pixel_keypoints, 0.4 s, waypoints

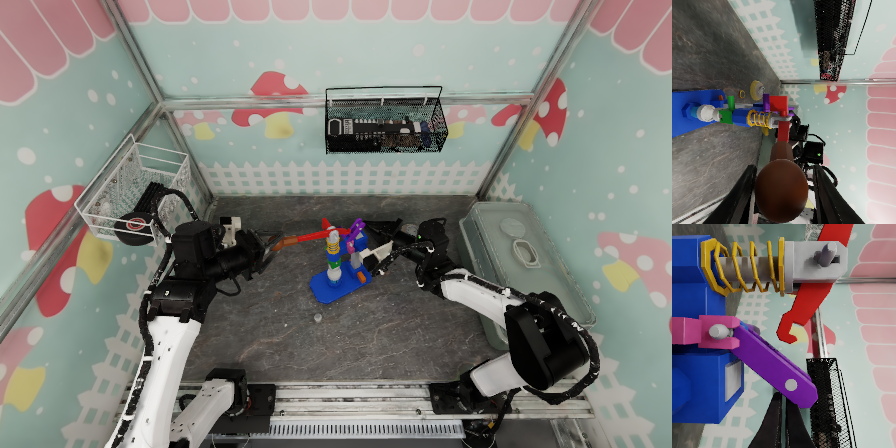R 85 3 794, -81 -43 40, -3 -64 -77, 2. L -137 44 663, 69 -30 65, 30 -71 -64, 42. Camera 883, 0 -63 -78

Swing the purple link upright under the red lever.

R568531477527505482528495473 L392558500443516503439540497
